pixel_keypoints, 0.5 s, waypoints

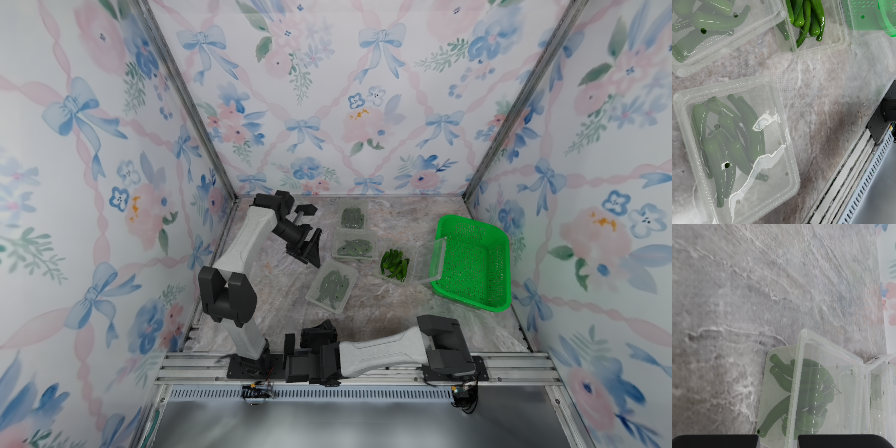R -23 311 773, -22 -27 93, 13 -96 -25, 0. L -80 124 774, 67 54 51, 59 3 -81, 73. Camera 886, -1 -62 -78

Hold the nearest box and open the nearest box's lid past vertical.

R497692557487649542487643537 L449543564484574557470568552
